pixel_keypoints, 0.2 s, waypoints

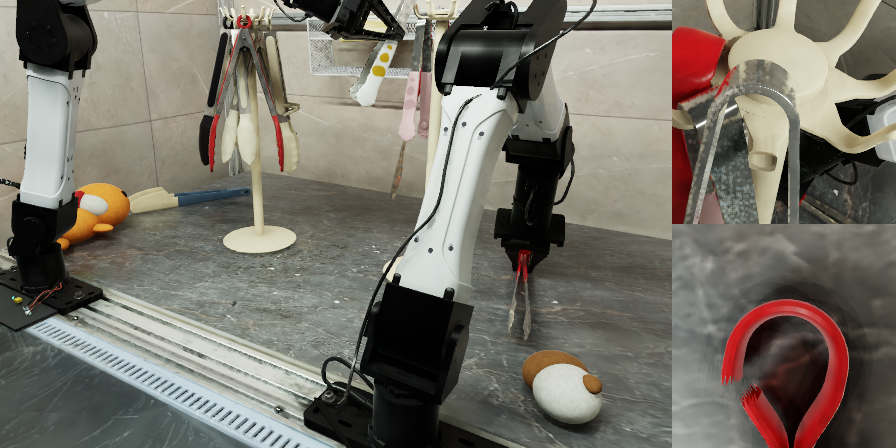R 312 67 858, 11 77 63, 94 12 -31, 20. L 79 -262 706, 89 35 27, 21 22 -95, 4. Camera 372, 0 -94 -34

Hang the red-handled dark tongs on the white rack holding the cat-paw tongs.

R695475500679561494691563501 L480157501560217505556221498
